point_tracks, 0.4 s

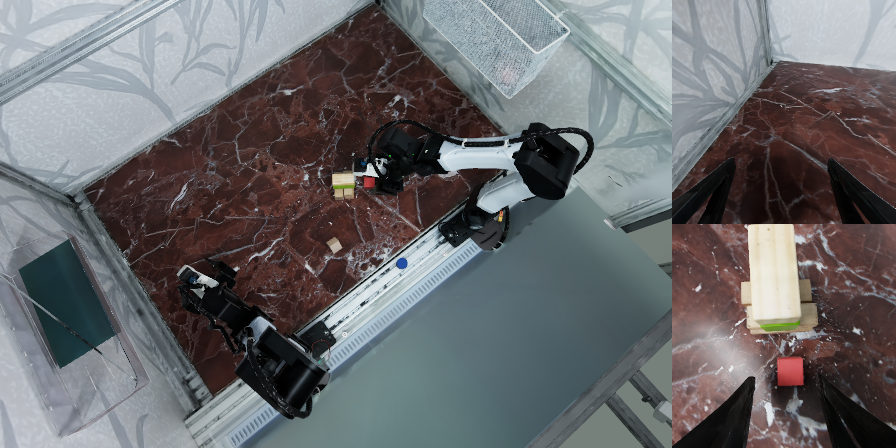R 108 -121 1097, -51 21 83, 2 -97 26, 60. L -357 135 994, -74 -42 53, 59 -78 21, 92. Camera 1064, 0 -26 -96
0: (401.6, 167.1, 0.997)
1: (374.2, 194.7, 1.087)
2: (374.0, 168.1, 1.108)
10: (224.5, 301.1, 0.931)
11: (211.4, 259.2, 1.006)
12: (182.1, 294.4, 0.982)

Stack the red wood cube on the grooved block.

0: (401.5, 167.3, 1.001)
1: (370.3, 193.0, 1.085)
2: (370.3, 166.0, 1.104)
